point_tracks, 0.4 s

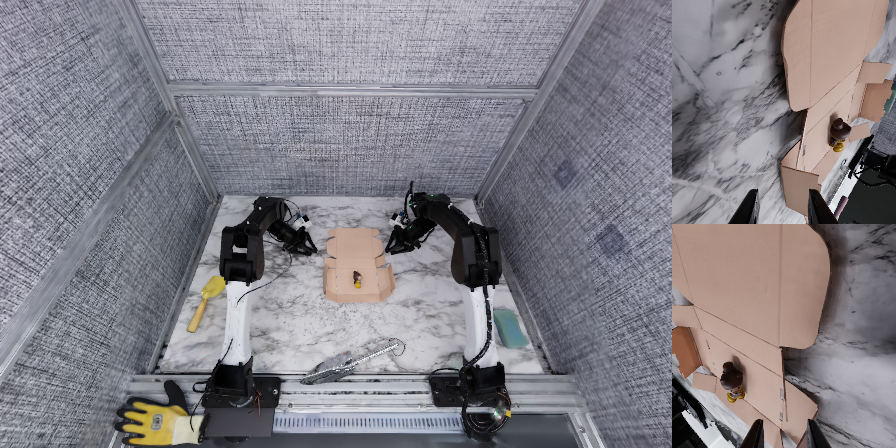R 193 93 984, -60 62 51, 79 34 51, 25. L -88 97 993, 72 57 38, 66 -41 -63, 30. Camera 881, 1 -64 -77
0: (416.1, 229.8, 0.923)
1: (386.3, 248.6, 0.973)
2: (395.1, 252.3, 0.996)
10: (284.5, 232.4, 0.947)
11: (315.7, 248.9, 0.977)
12: (307.1, 253.8, 1.009)

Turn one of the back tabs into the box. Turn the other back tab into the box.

0: (415.3, 229.6, 0.927)
1: (385.4, 248.9, 0.972)
2: (394.1, 253.0, 0.995)
10: (284.3, 234.0, 0.951)
11: (315.5, 250.4, 0.978)
12: (307.2, 255.7, 1.009)
